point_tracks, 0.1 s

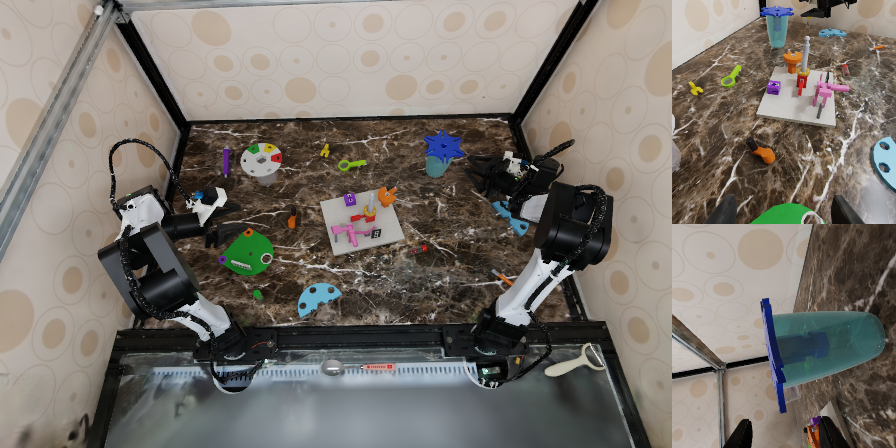R 376 -164 983, -63 -54 55, 11 64 76, 43. L -236 -14 854, 86 -15 49, 40 80 -44, 58. Camera 923, -2 -47 -88
0: (510.3, 186.1, 0.917)
1: (473.4, 156.3, 0.959)
2: (469.3, 173.6, 1.007)
10: (185.2, 226.0, 0.795)
11: (242.8, 231.2, 0.836)
12: (233.9, 205.6, 0.871)

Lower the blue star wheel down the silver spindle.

0: (514.8, 185.4, 0.917)
1: (479.1, 153.2, 0.943)
2: (473.5, 167.9, 0.994)
10: (185.2, 225.9, 0.795)
11: (242.8, 231.2, 0.836)
12: (233.9, 205.5, 0.871)
